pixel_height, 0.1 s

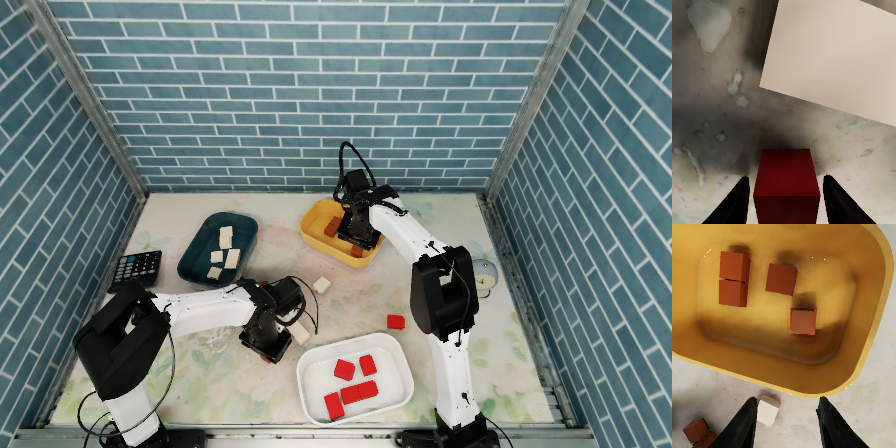R 52 781 595, -12 94 31, 92 22 -32, 44. L -154 880 336, -1 100 -2, 87 0 -49, 54. Camera 901, 0 77 64, 100 -1 0

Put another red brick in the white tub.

R372265119482482489515 L270351024500500500462
